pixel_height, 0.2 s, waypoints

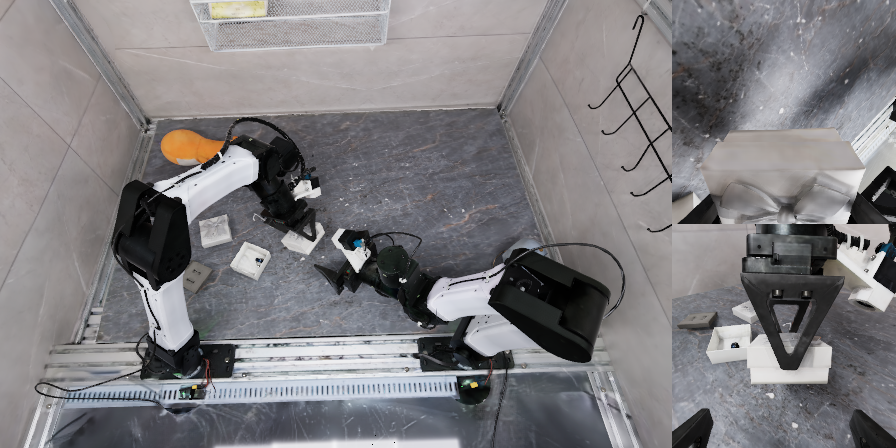R -25 721 329, -80 25 55, 57 0 82, 92. L -99 735 385, 39 87 -30, 73 -50 -46, 73. Camera 829, -2 87 49, 100 2 0

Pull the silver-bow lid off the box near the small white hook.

R332249119503501504502 L302234102500503495498
